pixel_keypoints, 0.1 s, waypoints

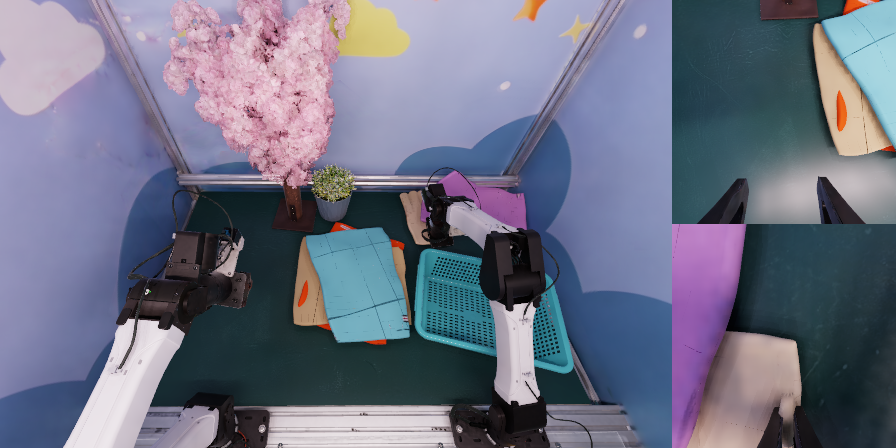R 342 54 960, 28 38 88, 5 91 -41, 10. L -219 131 639, 8 10 99, 99 13 -9, 51. Camera 793, 1 -63 -77

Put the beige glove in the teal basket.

R606493471604512471606520475 L375598501419592500386584501
